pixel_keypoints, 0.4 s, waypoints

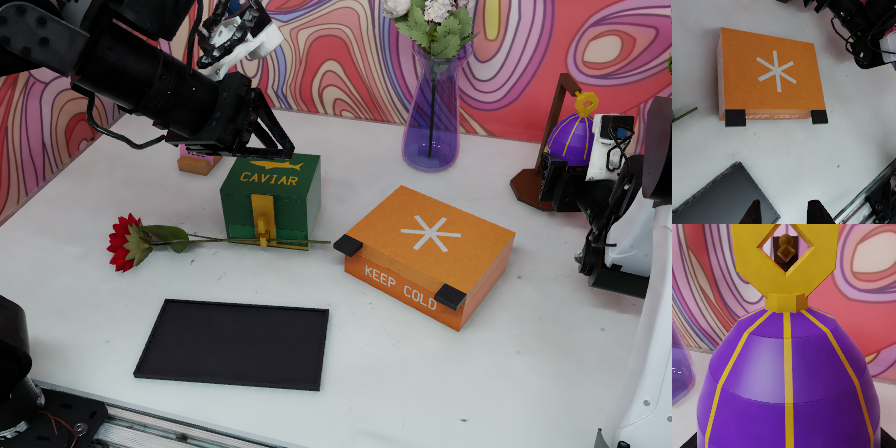R 357 -98 851, -6 -64 77, 100 -2 6, 80. L -62 -76 568, 69 32 65, 66 10 -75, 21. Camera 566, 0 -77 -64

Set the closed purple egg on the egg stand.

R768474503716401504754401501 L334303500452387497426387503
